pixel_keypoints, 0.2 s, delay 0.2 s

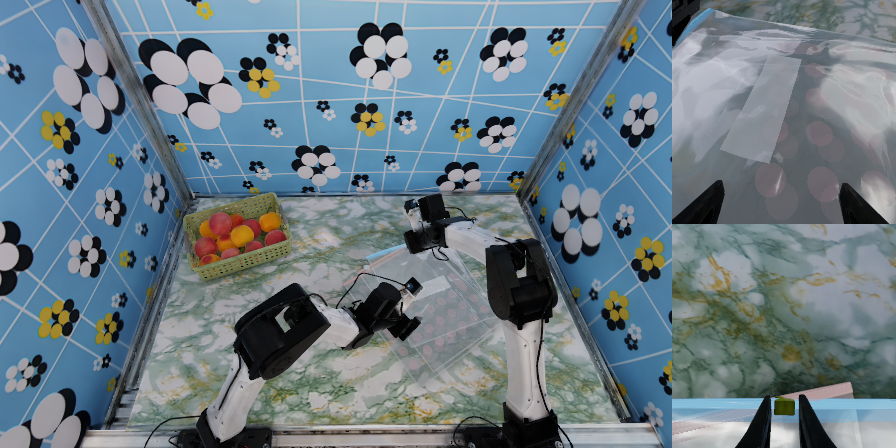R 234 55 1071, -16 17 97, 94 -28 21, 19. L 191 224 934, 68 -1 73, 58 63 -53, 82. Camera 884, -1 -64 -77

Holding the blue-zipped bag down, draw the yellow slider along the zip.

R582523490562532492571529490 L544641504584652504556606508
